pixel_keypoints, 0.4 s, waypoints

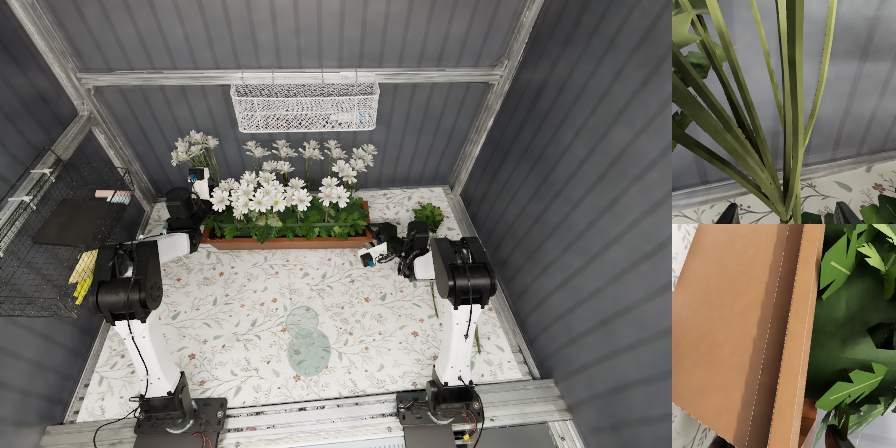R 107 27 1013, -70 -37 61, -15 -76 -63, 44. L -365 -109 981, 21 -63 75, 98 11 -18, 45. Camera 880, 2 -63 -78

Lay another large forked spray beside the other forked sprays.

R564532503536515501534497505 L367486518399457518378454521
